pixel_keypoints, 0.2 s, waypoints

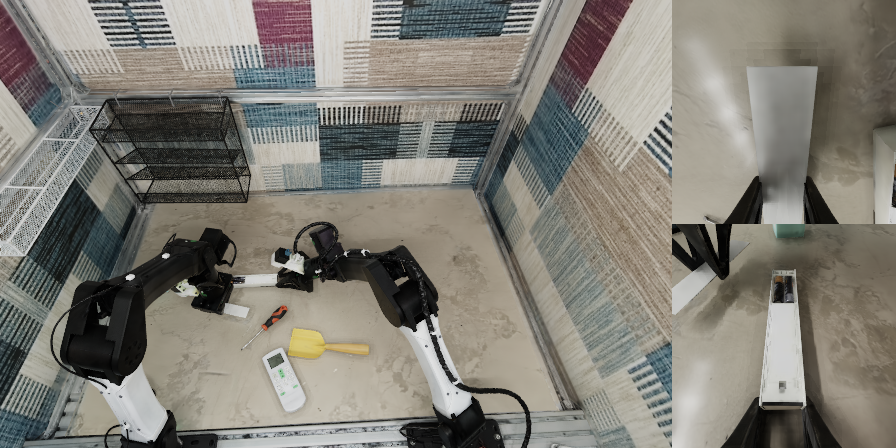R -155 157 1007, -88 33 35, -5 -78 63, 28. L -299 215 933, 1 64 77, 23 -75 62, 28. Camera 891, -1 -63 -78

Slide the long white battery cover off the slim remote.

R482565500446588510447579493 L374592509390614506385635513
